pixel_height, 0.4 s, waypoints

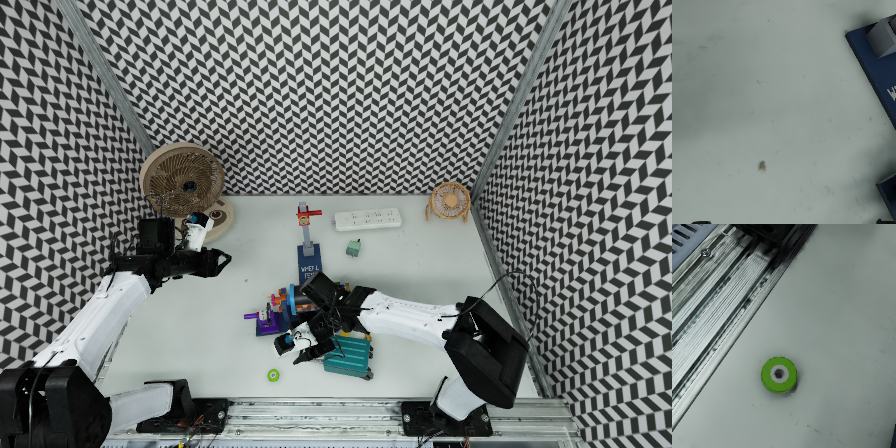R -108 753 234, -68 68 -28, -50 -15 85, 47. L -316 681 450, 34 73 60, 93 -19 -30, 58. Camera 871, -1 77 64, 100 1 0

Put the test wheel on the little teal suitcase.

R284363054486501489501 L200282185480513527501
